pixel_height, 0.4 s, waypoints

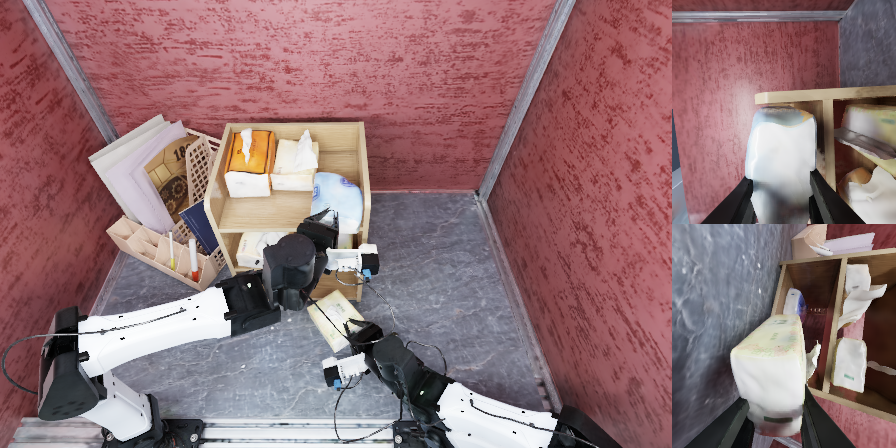R 28 793 346, -55 36 75, -22 -93 29, 40. L -9 531 450, 36 10 93, -5 99 -9, 41. Camera 905, 0 77 64, 100 0 0

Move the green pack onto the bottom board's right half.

R350329111500500500494 L333227350500503500495
